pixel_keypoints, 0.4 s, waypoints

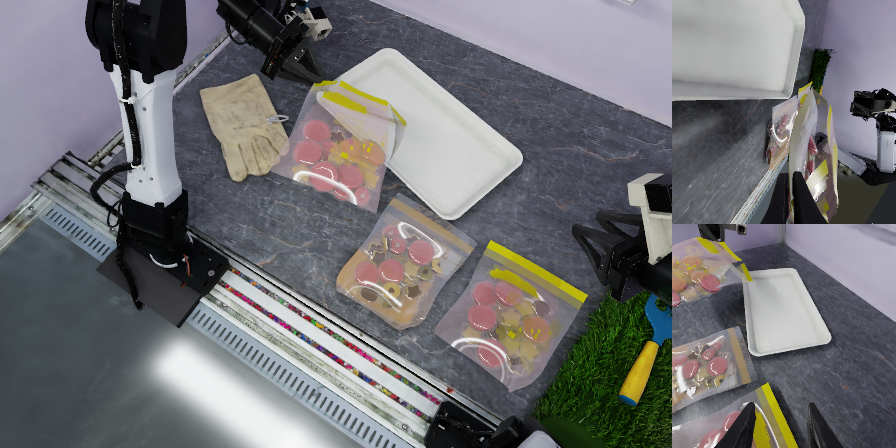R 331 3 556, -40 -51 76, 89 -41 19, 38. L -29 -246 737, 76 61 19, 41 -23 -88, 4. Camera 712, 1 -43 -90

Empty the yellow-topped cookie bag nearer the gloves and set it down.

R843593499728522487764490495 L471231530527293525522303517
